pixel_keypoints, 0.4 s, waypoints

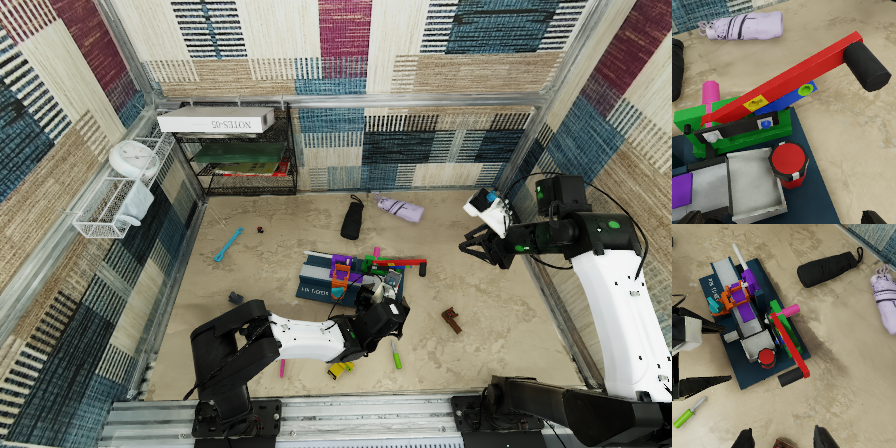R 283 39 661, -57 10 81, 61 -61 51, 32. L 134 185 813, 40 -33 86, 88 39 -26, 79. Camera 863, -1 -63 -78

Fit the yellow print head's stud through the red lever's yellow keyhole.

R691521496625540491636514497 L523671459551662474524632477
